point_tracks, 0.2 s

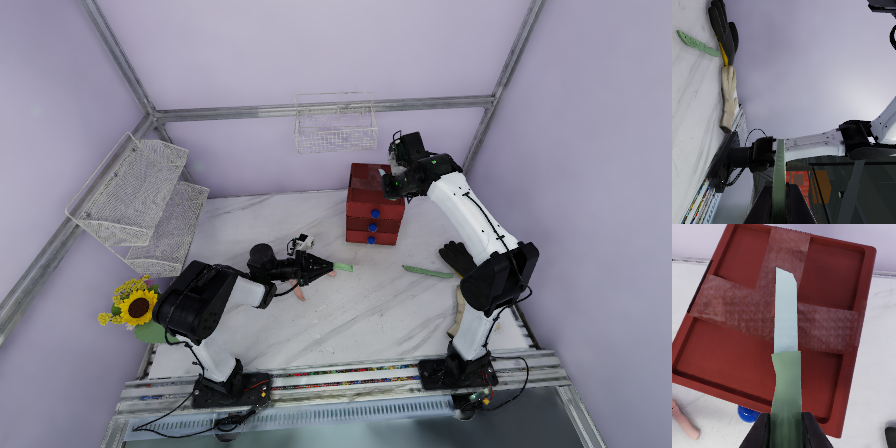R 167 -103 802, -12 3 99, 98 -13 12, 17. L -21 121 763, 100 -6 1, -3 -64 -76, 6. Camera 847, -2 -63 -78
0: (407.4, 182.1, 0.683)
1: (385.9, 190.1, 0.800)
2: (397.9, 188.7, 0.804)
10: (286.2, 269.4, 0.761)
11: (328.3, 264.3, 0.752)
12: (328.8, 269.2, 0.773)

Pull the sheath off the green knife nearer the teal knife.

0: (403.5, 181.0, 0.702)
1: (389.2, 187.6, 0.822)
2: (395.6, 187.1, 0.822)
10: (286.2, 269.4, 0.761)
11: (328.4, 264.9, 0.755)
12: (328.7, 268.6, 0.770)
